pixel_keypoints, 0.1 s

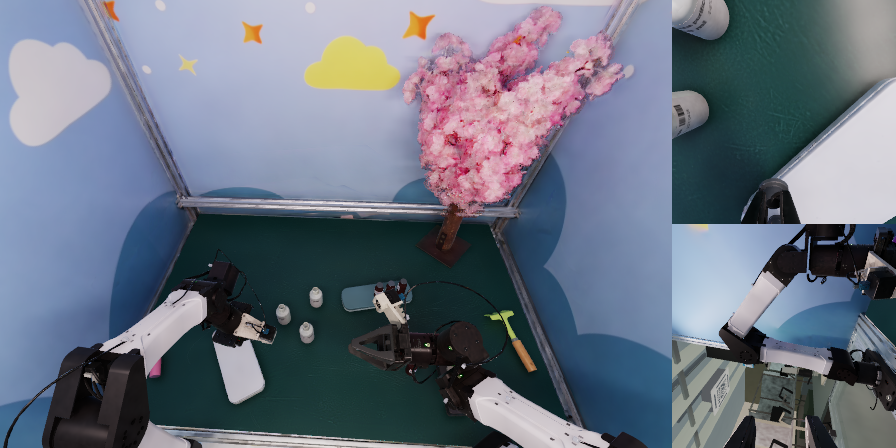R 39 230 582, -99 -7 -8, -11 58 81, 31. L -225 288 802, 26 60 75, -29 79 -53, 10. Camera 860, 0 -68 -73

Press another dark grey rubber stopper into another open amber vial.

R582686500523676496518688504 L398630479429656484431644476
